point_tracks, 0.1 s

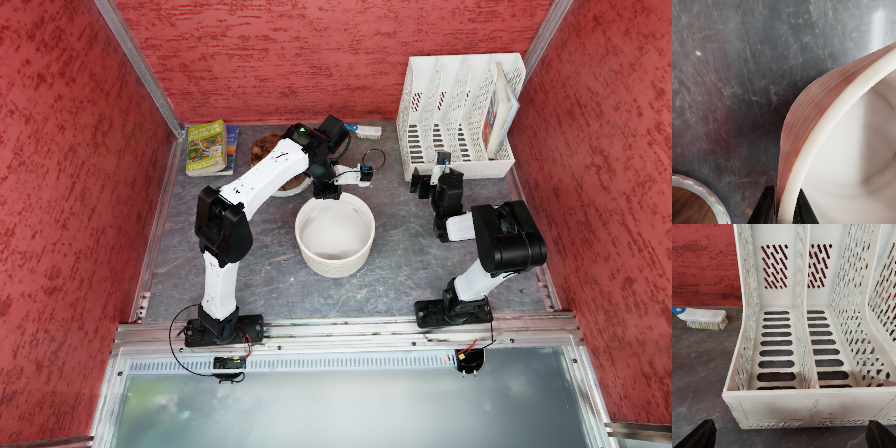R 284 -156 1029, 1 -71 70, 100 -2 -4, 89. L 0 -79 935, 29 40 87, 1 91 -42, 9. Camera 957, -1 -46 -89
0: (440.3, 197.8, 0.945)
1: (413.7, 171.6, 1.031)
2: (450.8, 170.7, 1.027)
10: (321.4, 170.7, 0.830)
11: (336.0, 199.3, 0.929)
12: (335.8, 189.8, 0.941)

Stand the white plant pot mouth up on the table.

10: (323.8, 173.1, 0.847)
11: (336.3, 202.0, 0.944)
12: (336.5, 195.8, 0.953)
